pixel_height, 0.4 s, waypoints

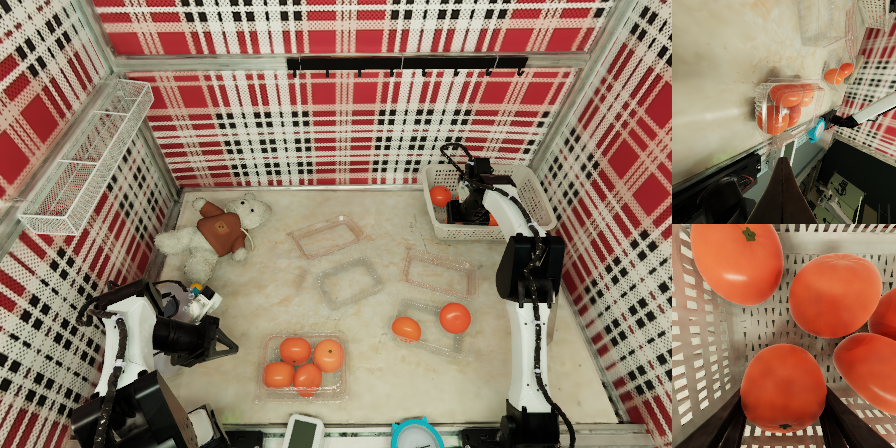R 367 833 694, 2 94 34, 100 -1 -2, 65. L -214 736 277, 69 72 8, 71 -69 9, 0. Camera 890, 0 77 64, 100 0 0

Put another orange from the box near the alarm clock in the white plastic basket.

R462219064504500501476 L231349154500500500500
